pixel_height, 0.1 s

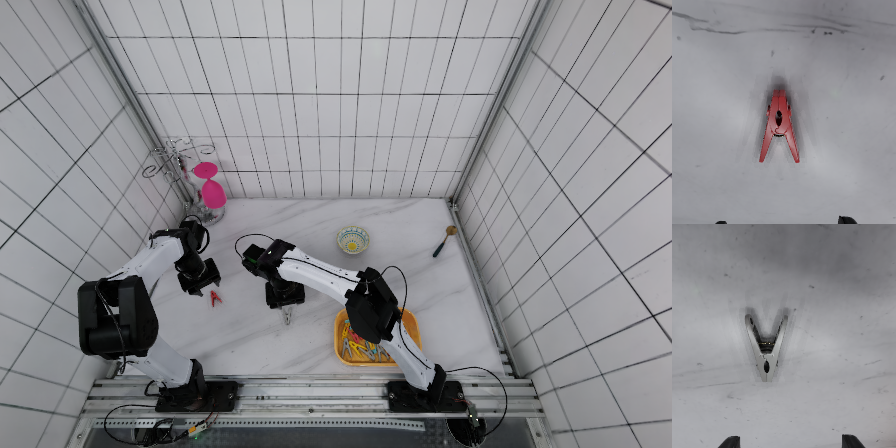R -138 789 358, -1 100 -1, 98 1 21, 47. L -393 801 414, 2 100 -1, 82 -1 57, 46. Camera 887, 0 77 64, 100 0 0

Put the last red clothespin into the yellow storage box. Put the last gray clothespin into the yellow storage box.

R285304091500503498500 L208288076500500501501
